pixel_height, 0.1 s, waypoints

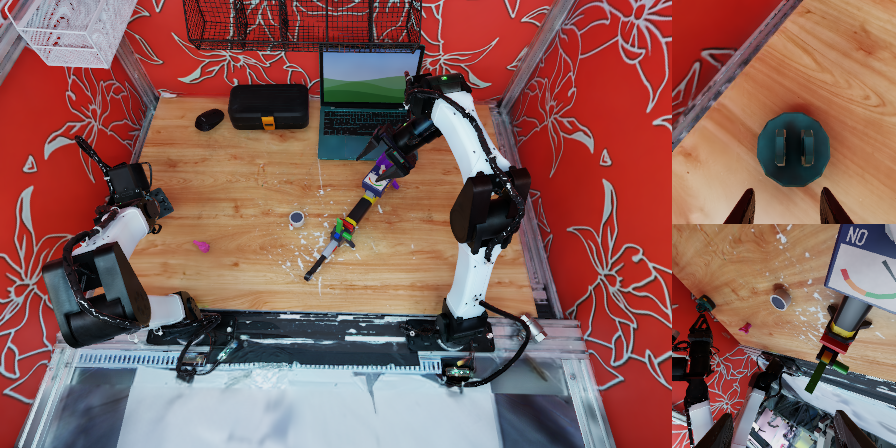R 84 661 486, -69 71 -17, 68 54 -49, 62. L -472 796 457, -38 77 51, 82 3 57, 42. Camera 869, 1 89 46, 100 -1 0

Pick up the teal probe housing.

R371168208499500500501 L147199092510501504499
